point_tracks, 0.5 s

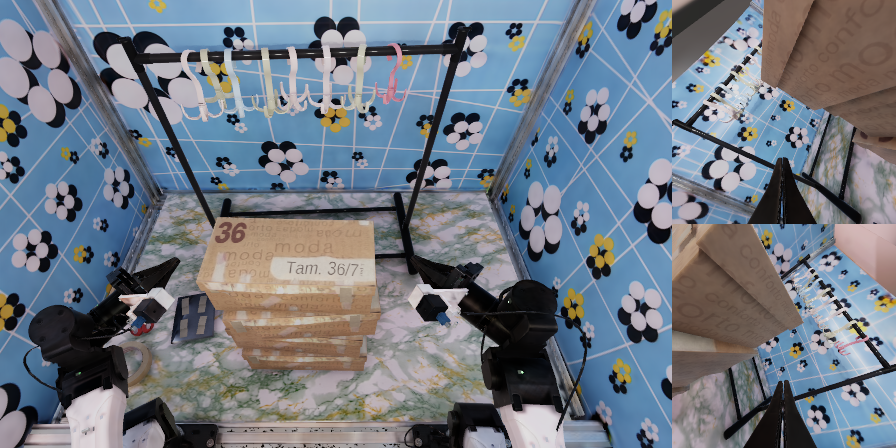R 145 67 620, -70 -55 45, 38 -82 -42, 0. L -301 74 651, 63 -65 42, 46 75 48, 0. Camera 879, -1 -64 -77
0: (479.5, 308.0, 0.566)
1: (416.2, 266.9, 0.624)
2: (421.7, 258.0, 0.616)
10: (113.5, 314.0, 0.601)
11: (175.7, 268.1, 0.656)
12: (168.3, 260.5, 0.646)

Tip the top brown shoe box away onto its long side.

0: (472.1, 299.7, 0.558)
1: (403.0, 271.0, 0.619)
2: (405.1, 262.1, 0.608)
10: (111.3, 300.4, 0.584)
11: (184.5, 268.7, 0.642)
12: (180.3, 260.7, 0.630)
